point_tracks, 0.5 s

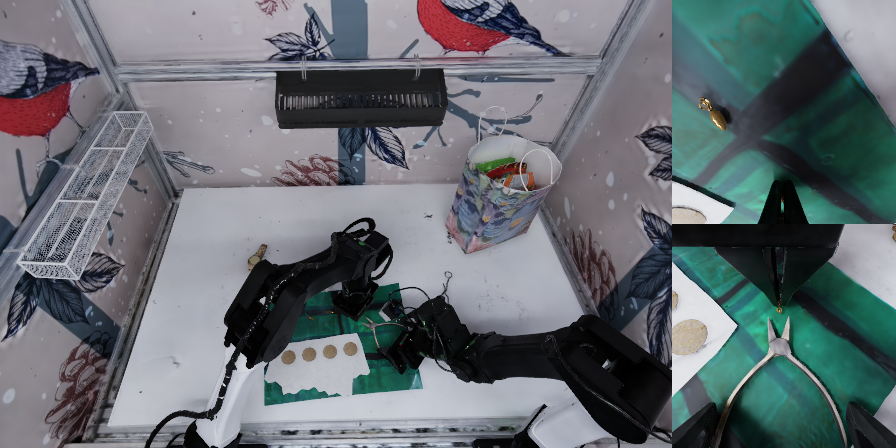R 133 264 906, -56 11 82, 61 -62 50, 92. L 51 218 947, 6 67 74, 60 -61 51, 4. Camera 886, -1 -64 -77
0: (432.2, 344.2, 0.808)
1: (379.8, 355.5, 0.878)
2: (405.4, 319.1, 0.934)
10: (355.4, 285.9, 0.858)
11: (359.5, 309.5, 0.953)
12: (353.8, 316.7, 0.941)

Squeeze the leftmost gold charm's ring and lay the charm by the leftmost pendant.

0: (432.1, 344.3, 0.808)
1: (379.6, 355.5, 0.878)
2: (405.6, 318.9, 0.934)
10: (355.4, 285.3, 0.856)
11: (358.8, 309.8, 0.949)
12: (354.0, 316.0, 0.939)
